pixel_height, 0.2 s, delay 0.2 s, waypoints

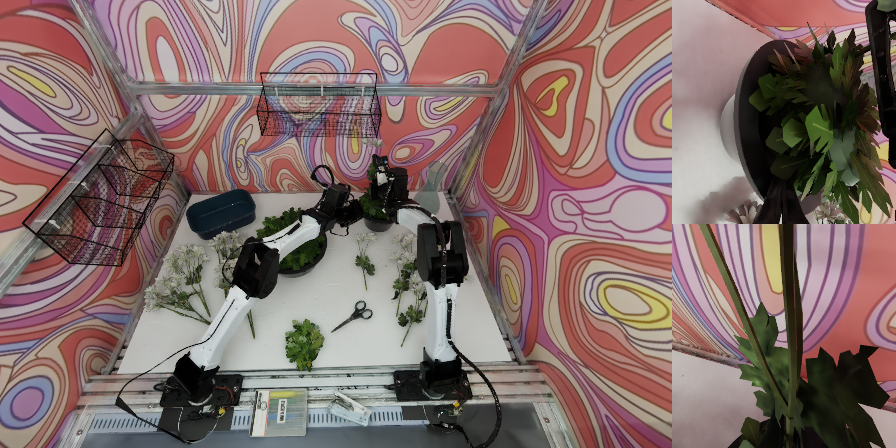R 152 688 788, -27 31 91, 96 -4 29, 4. L 108 756 687, 70 49 53, 63 -77 -12, 3. Camera 857, 1 77 64, 100 -1 0

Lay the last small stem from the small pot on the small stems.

R376173202510500501498 L361218075493498506501
